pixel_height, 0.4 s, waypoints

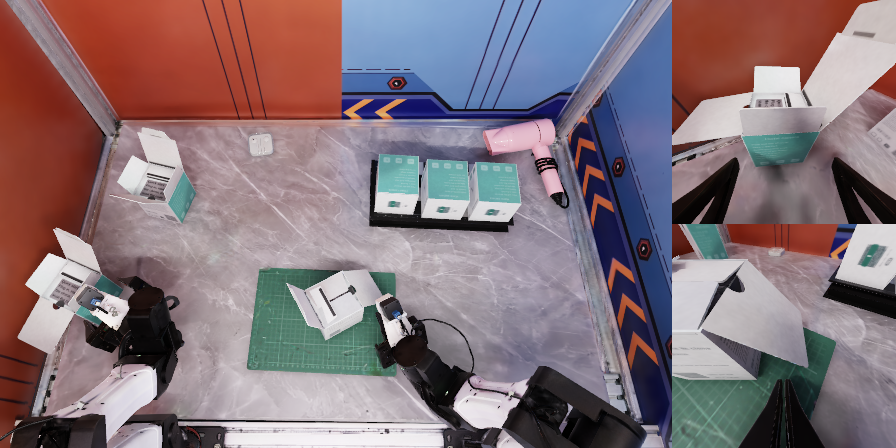R 84 918 235, -41 49 77, 88 -1 47, 4. L -458 860 250, -82 31 49, 49 -6 87, 93. Camera 950, -1 90 44, 100 1 0

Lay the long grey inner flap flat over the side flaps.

R373304022496496497499 L107302090501501499501
